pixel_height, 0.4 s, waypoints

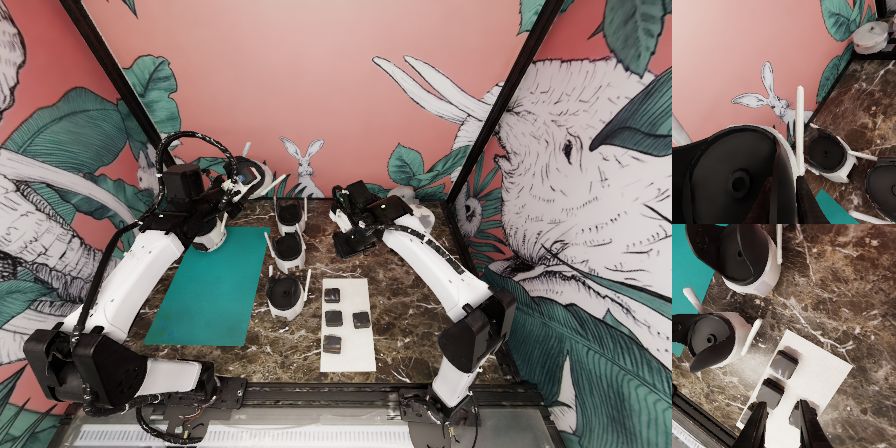R 22 575 378, -35 91 21, 85 22 48, 25. L -231 463 509, 47 34 82, 57 59 -57, 16. Camera 795, 1 77 64, 100 -1 0

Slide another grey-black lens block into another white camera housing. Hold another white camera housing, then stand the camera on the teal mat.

R332282123467545467499 L239200265438493490484
